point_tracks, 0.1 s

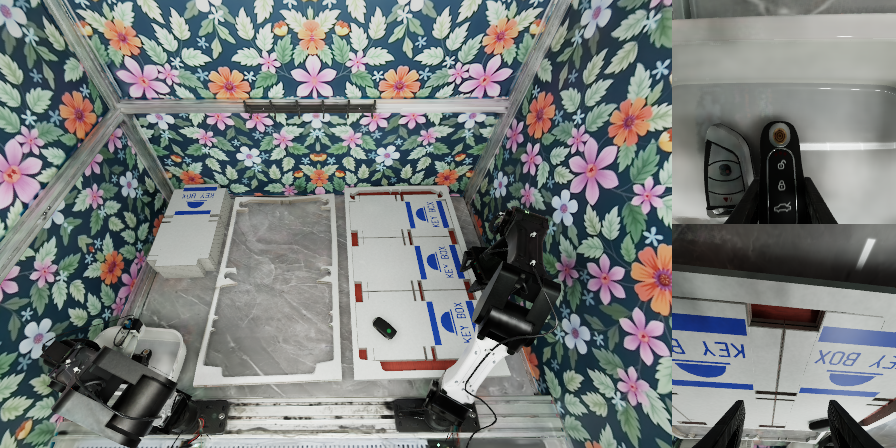R 368 154 875, -29 60 75, 11 80 -60, 61. L -523 374 831, -4 34 94, 100 8 1, 31. Camera 916, 0 -62 -79
0: (497.0, 256.8, 0.785)
1: (463.0, 266.6, 0.899)
2: (473.5, 292.7, 0.851)
10: (109.6, 369.9, 0.718)
11: (148.4, 366.2, 0.831)
12: (128.8, 364.7, 0.831)

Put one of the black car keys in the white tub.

0: (497.0, 256.8, 0.785)
1: (463.0, 266.7, 0.898)
2: (473.4, 292.6, 0.851)
10: (109.6, 369.9, 0.718)
11: (150.8, 366.4, 0.832)
12: (126.4, 364.5, 0.831)
